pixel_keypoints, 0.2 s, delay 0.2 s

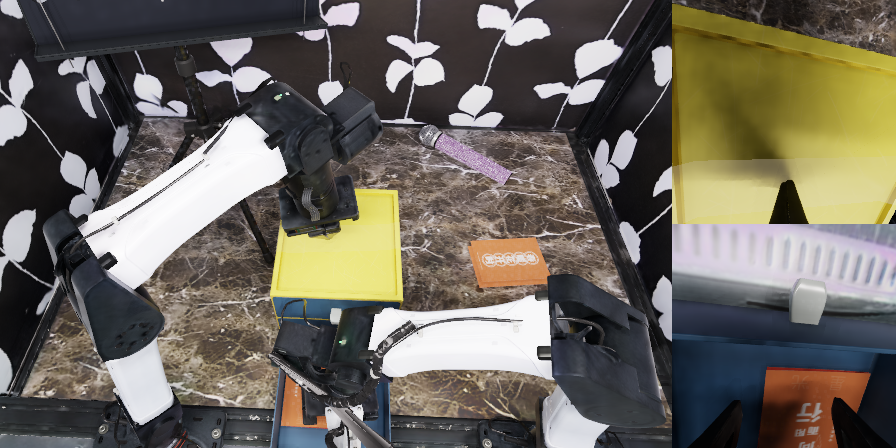R -4 297 685, -13 69 71, -99 -1 -17, 64. L -13 11 654, 14 47 87, 98 -19 -5, 0. Camera 777, 1 -58 -82

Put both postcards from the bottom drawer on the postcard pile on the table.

R505738535522783530468787531 L475468533491531525478535523
